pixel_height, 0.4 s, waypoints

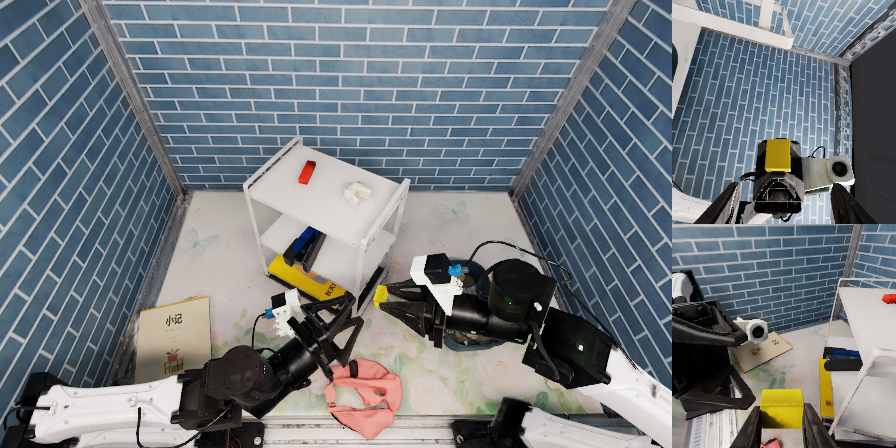R 95 512 270, -92 23 32, 33 1 94, 27. L 32 518 246, 76 -13 64, -23 -97 9, 64. Camera 893, 1 77 64, 100 -1 0

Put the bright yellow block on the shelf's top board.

R392295390502501502489 L370300387501506499501
